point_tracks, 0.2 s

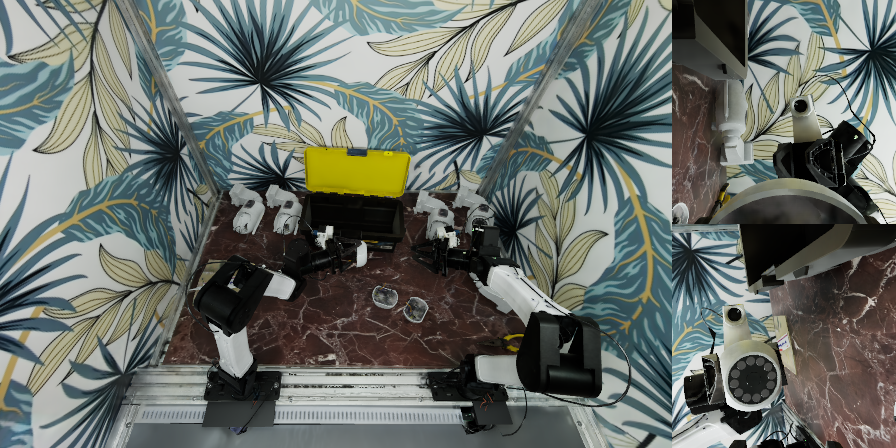R 237 87 822, -87 -9 48, 28 71 64, 33. L 61 79 841, 94 -26 21, 0 -62 -78, 62. Camera 884, 0 -62 -79
0: (460.7, 259.7, 0.764)
1: (415.6, 247.4, 0.805)
2: (417.3, 259.1, 0.839)
10: (318.2, 261.7, 0.816)
11: (357.0, 242.4, 0.809)
12: (355.4, 257.3, 0.873)

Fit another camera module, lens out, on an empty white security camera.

0: (449.4, 263.4, 0.766)
1: (406.5, 246.6, 0.786)
2: (405.3, 256.9, 0.828)
10: (318.3, 261.3, 0.816)
11: (357.0, 242.9, 0.813)
12: (355.6, 255.7, 0.869)
